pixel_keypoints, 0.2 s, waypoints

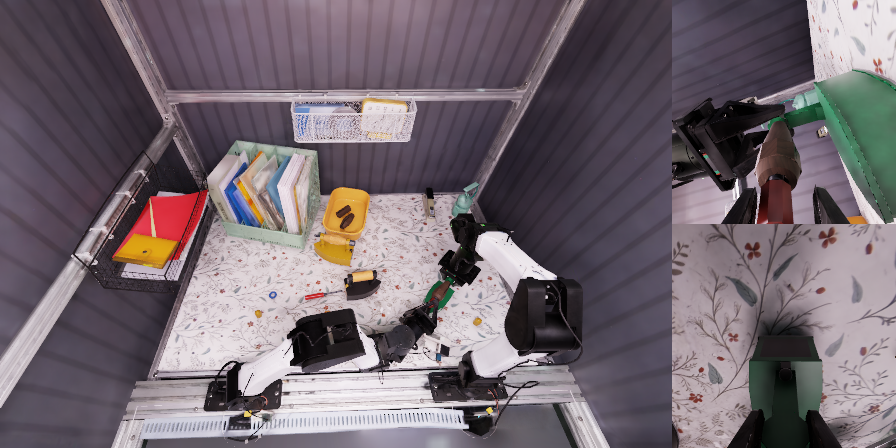R 358 176 861, 0 63 78, 72 54 -44, 24. L 282 242 817, 70 -56 45, -24 41 88, 34. Camera 883, 0 -63 -78

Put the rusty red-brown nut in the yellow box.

R627554500608578498619589502 L571665495589622500600618490
